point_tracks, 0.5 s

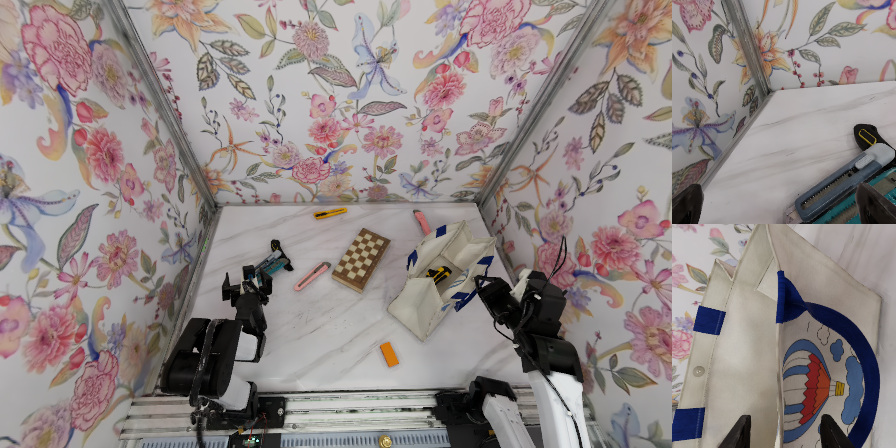R 388 161 742, -6 -33 94, 58 76 30, 45. L -284 156 876, -37 -65 66, 91 -10 41, 96. Camera 899, 1 -63 -77
0: (512.9, 313.6, 0.628)
1: (478.1, 276.4, 0.732)
2: (488.4, 293.6, 0.751)
10: (251.4, 306.8, 0.797)
11: (263.6, 270.9, 0.899)
12: (224.9, 277.4, 0.852)

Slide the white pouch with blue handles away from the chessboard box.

0: (508.5, 306.9, 0.643)
1: (475.9, 270.1, 0.745)
2: (485.8, 286.8, 0.765)
10: (251.4, 306.8, 0.797)
11: (263.5, 270.9, 0.899)
12: (224.9, 277.4, 0.852)
